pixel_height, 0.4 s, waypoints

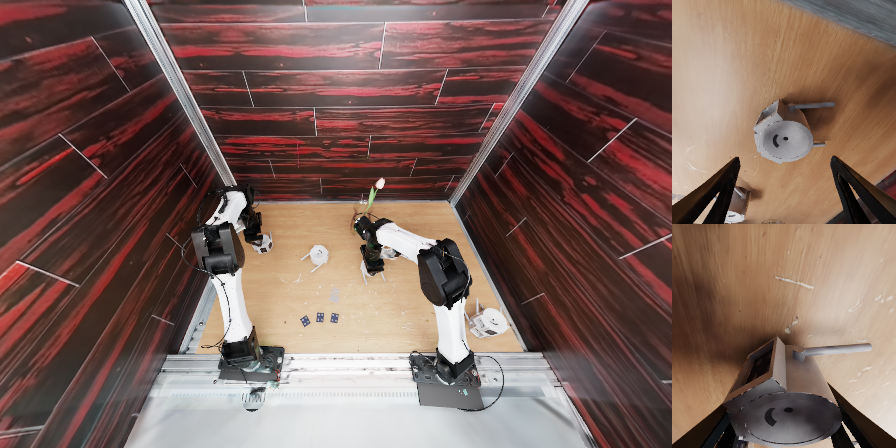R 136 760 391, 1 100 -2, 18 -2 -98, 72. L -340 711 509, 1 100 -1, -28 1 96, 93. Camera 795, 0 78 63, 100 1 0

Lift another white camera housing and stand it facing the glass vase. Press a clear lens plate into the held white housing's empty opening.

R369267026500499501465 L259236084500500500501
